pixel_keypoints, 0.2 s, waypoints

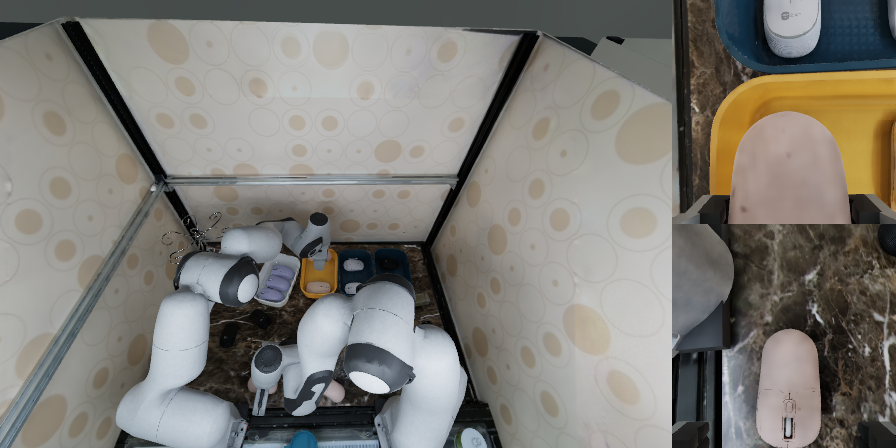R -239 528 906, -23 63 74, 5 -75 66, 77. L -70 138 1229, -2 56 83, -1 83 -56, 57. Camera 1128, 3 -66 -75

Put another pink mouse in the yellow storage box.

R430719508425760503433706510 L484525500484550509485540491
